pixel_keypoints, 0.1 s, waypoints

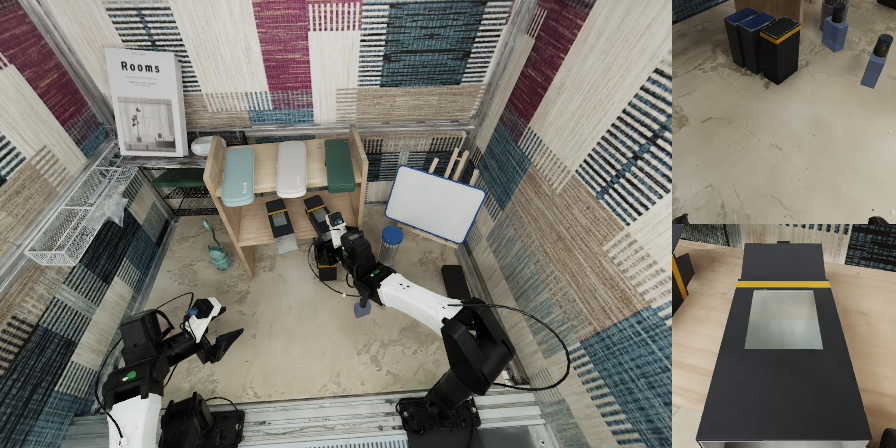R -19 33 844, -44 -46 77, 88 -37 29, 91. L -263 240 699, 64 -22 74, 71 54 -45, 74. Camera 900, 0 -64 -77

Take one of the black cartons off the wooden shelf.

R512542510475521507510499509 L343684501406667497383625503
